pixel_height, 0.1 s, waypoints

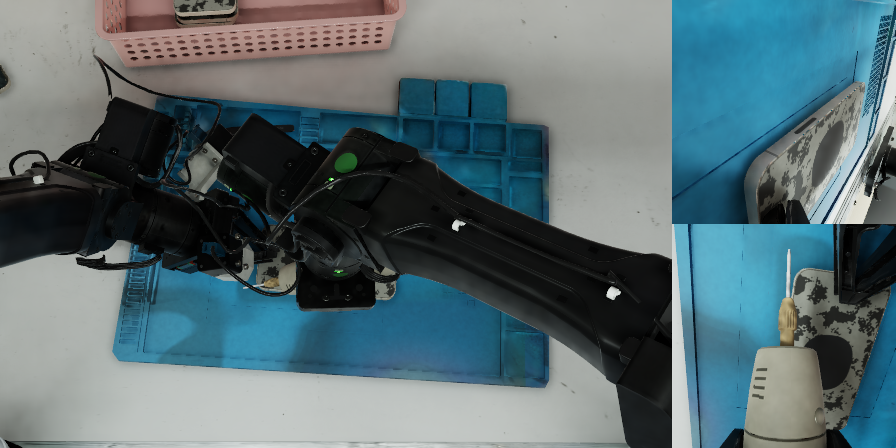R -6 763 211, -7 100 5, -4 -5 100, 35. L -74 838 255, 80 60 -8, 60 -80 -6, 0. Camera 859, 0 95 32, 100 0 0

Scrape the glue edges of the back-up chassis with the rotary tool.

R307273088499499498465 L260253017499498504500
